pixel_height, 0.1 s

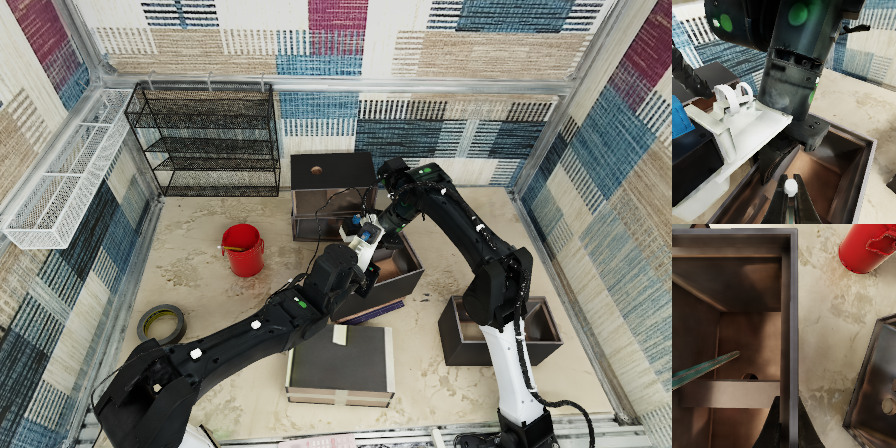R 85 727 530, -55 82 -13, -37 -10 92, 9. L 90 652 465, 52 33 79, 81 10 -58, 4. Camera 888, 2 77 64, 100 -3 0

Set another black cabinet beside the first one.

R362248166501500500491 L366260211494500505496
